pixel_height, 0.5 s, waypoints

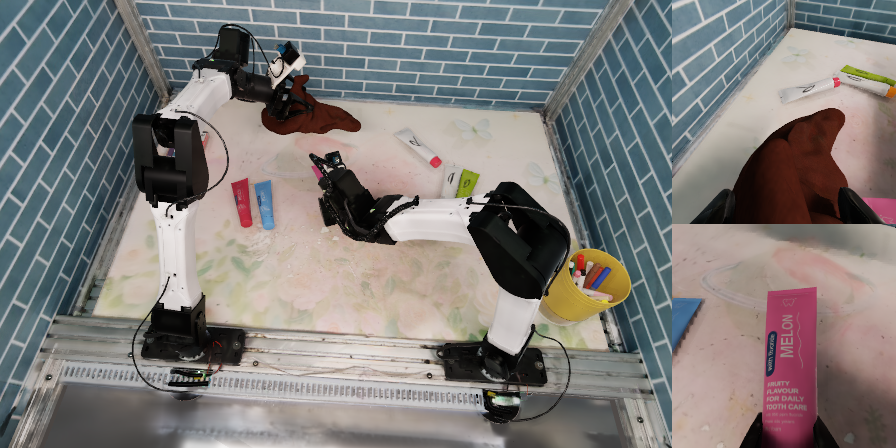R 9 744 514, -26 64 72, 94 -1 35, 27. L -62 636 719, 87 44 24, 28 -2 -96, 62. Camera 830, 2 86 51, 100 -2 0

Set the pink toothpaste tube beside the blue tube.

R295212048505524500483 L305098194500500500470
